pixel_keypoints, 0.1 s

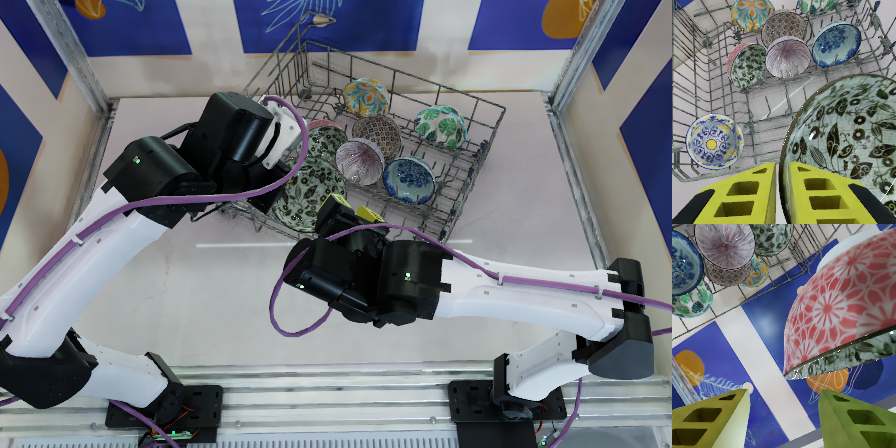R 21 -25 725, -7 -64 77, -85 -37 -38, 35. L -87 -80 727, 33 -17 93, 79 58 -18, 4. Camera 938, -1 -52 -86

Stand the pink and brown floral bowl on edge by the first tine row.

R520554509527483510494460506 L400429500447425501437414499
